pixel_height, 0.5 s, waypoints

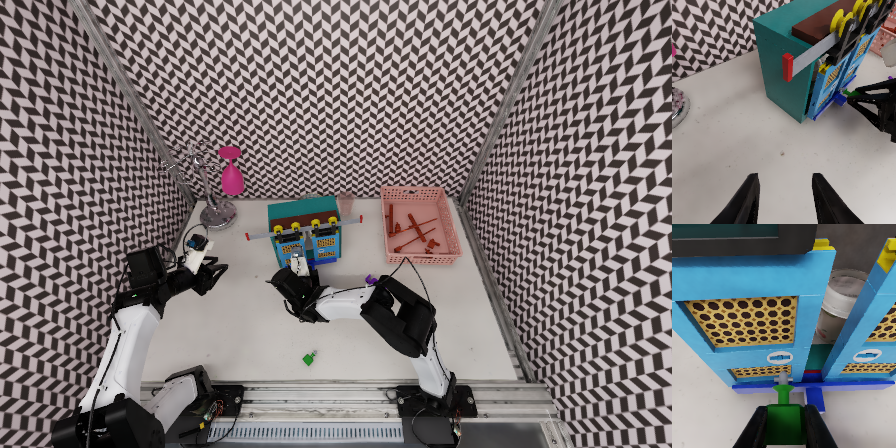R -121 784 473, -14 45 88, 99 -1 16, 26. L -332 672 416, 48 51 72, 83 2 -56, 36. Camera 878, -1 77 64, 100 1 0

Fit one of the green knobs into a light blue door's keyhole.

R301267093500500500474 L220264206500502498501
